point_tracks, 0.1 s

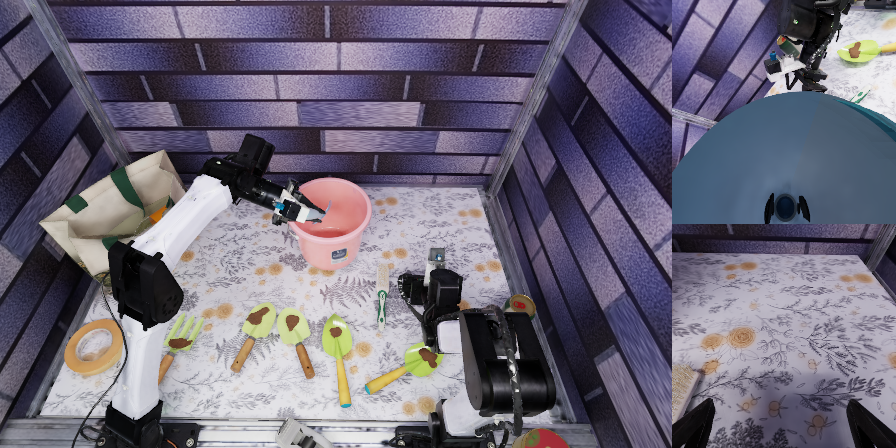R 236 132 956, 9 -38 92, 100 4 -8, 94. L -40 -20 826, 90 36 25, -40 91 12, 17. Camera 881, 0 -64 -77
0: (435.7, 302.2, 0.845)
1: (405.7, 274.3, 0.960)
2: (450.8, 276.7, 0.951)
10: (266.8, 194.1, 0.796)
11: (314.6, 222.5, 0.828)
12: (321.2, 207.3, 0.824)

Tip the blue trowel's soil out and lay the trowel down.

10: (267.2, 197.5, 0.818)
11: (316.5, 221.3, 0.836)
12: (319.7, 213.0, 0.835)
